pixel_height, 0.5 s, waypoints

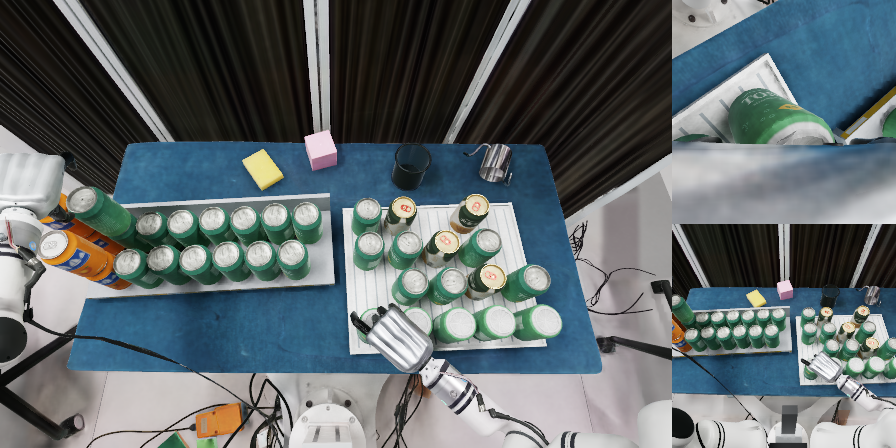R 86 761 83, -36 91 20, -80 -41 44, 96, tips -29 70 141, -34 152 142, -42 84 99, -60 84 95, -65 80 62. L -463 561 287, -1 96 28, -1 -28 96, 76, tips 19 80 136, 31 144 144, 34 83 89, 46 79 72, 62 74 65. Camera 861, 0 93 38, 100 0 0

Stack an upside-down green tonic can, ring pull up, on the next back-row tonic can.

R376326099500500500496t500500500i500500500 L069191303500500499507t500501500i500500500
